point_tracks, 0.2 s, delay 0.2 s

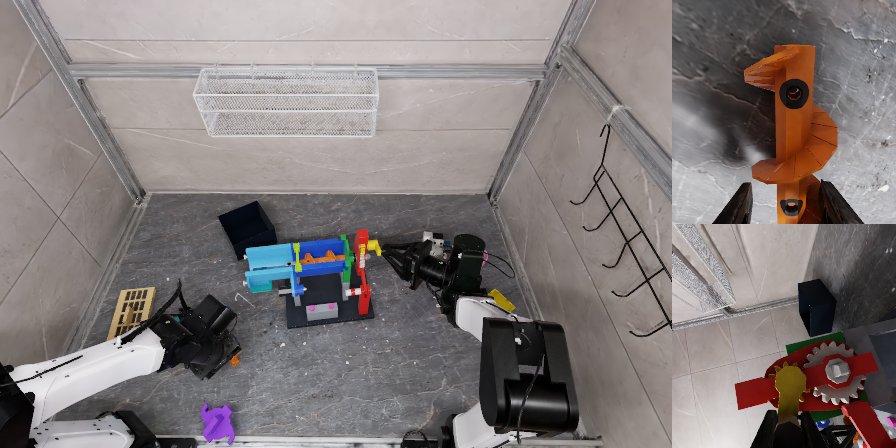R 120 62 844, -79 -33 51, 2 82 58, 16. L -249 298 842, 11 42 90, 73 -65 22, 44. Camera 873, 0 -65 -76
0: (437.8, 272.5, 0.784)
1: (389.1, 245.2, 0.834)
2: (388.2, 257.3, 0.855)
10: (203.7, 348.8, 0.734)
11: (237.3, 344.7, 0.849)
12: (215.1, 365.2, 0.835)

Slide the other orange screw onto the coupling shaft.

0: (437.8, 272.4, 0.784)
1: (389.1, 245.6, 0.835)
2: (388.2, 256.8, 0.854)
10: (204.5, 347.7, 0.738)
11: (238.1, 343.6, 0.853)
12: (215.8, 363.8, 0.840)
